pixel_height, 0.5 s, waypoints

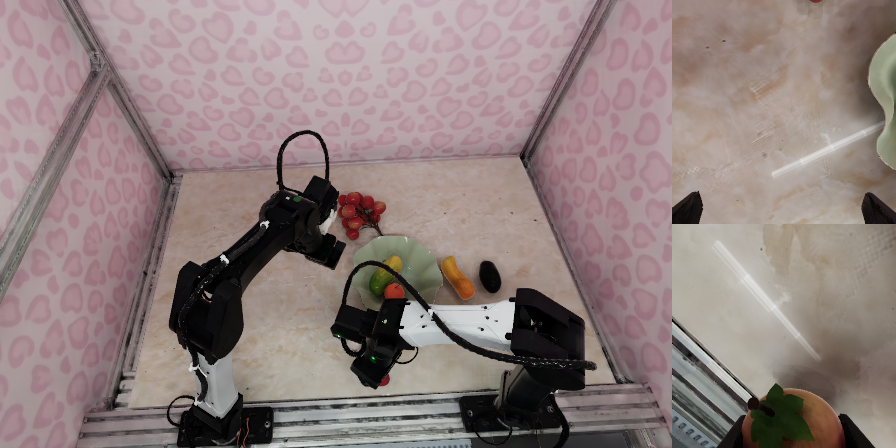R 53 905 228, -12 99 -12, 61 17 77, 50. L -72 822 481, 8 98 17, 91 0 -42, 93. Camera 949, -2 82 57, 100 3 0

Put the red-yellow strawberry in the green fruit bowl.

R399306117502568501496 L316255127
